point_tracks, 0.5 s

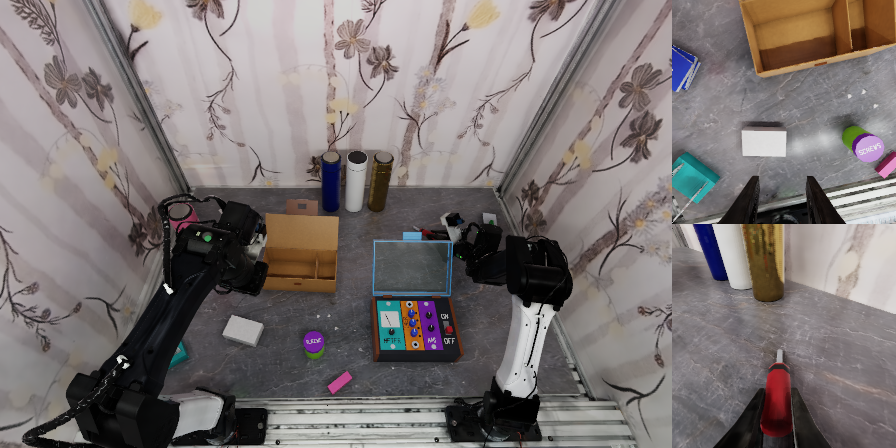R 308 36 1066, -63 -37 68, 76 -50 42, 20. L -191 134 749, 5 41 91, 97 21 -14, 35. Camera 882, 1 -62 -78
0: (466.1, 251.5, 0.984)
1: (428.6, 238.6, 1.058)
2: (436.5, 232.1, 1.075)
10: (233.8, 267.8, 0.640)
11: (262.6, 286.5, 0.745)
12: (239.7, 280.8, 0.753)

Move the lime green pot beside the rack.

0: (466.4, 251.1, 0.984)
1: (427.4, 239.4, 1.055)
2: (438.1, 230.8, 1.077)
10: (233.8, 267.9, 0.640)
11: (262.6, 286.5, 0.745)
12: (239.8, 280.8, 0.753)
